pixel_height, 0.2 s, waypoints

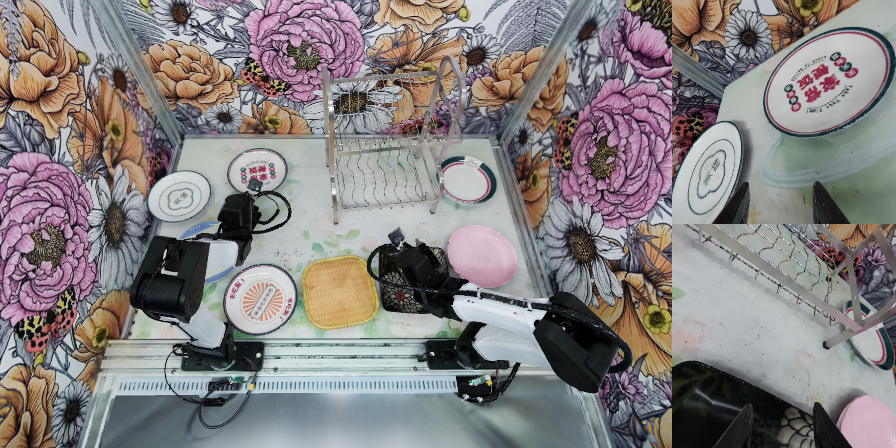R 210 859 421, 2 50 86, 81 -52 28, 40. L -275 855 564, -23 44 87, 83 56 -6, 40. Camera 951, 1 87 50, 100 -1 0

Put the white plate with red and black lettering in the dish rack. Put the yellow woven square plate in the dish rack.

R391273103496471458499 L250197086473518546499
